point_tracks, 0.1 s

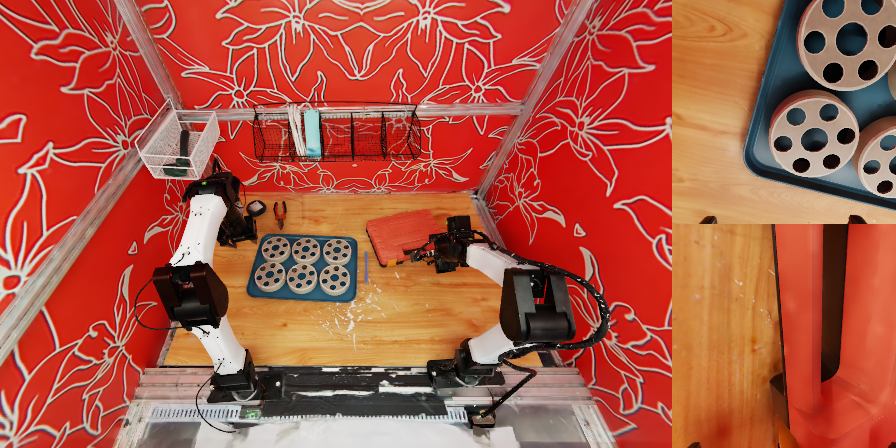R 343 102 943, -7 15 99, -16 -98 13, 83. L -281 57 832, 2 55 84, 97 -21 11, 59. Camera 865, -2 -64 -77
0: (451.6, 251.8, 0.824)
1: (437.8, 268.1, 0.936)
2: (431.6, 238.8, 0.950)
10: (230.9, 220.9, 0.732)
11: (257.4, 240.0, 0.837)
12: (231.3, 245.5, 0.828)

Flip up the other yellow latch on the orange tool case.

0: (461.7, 248.6, 0.819)
1: (446.0, 264.9, 0.932)
2: (438.8, 235.3, 0.943)
10: (230.9, 221.0, 0.732)
11: (257.5, 240.0, 0.836)
12: (231.2, 245.5, 0.828)
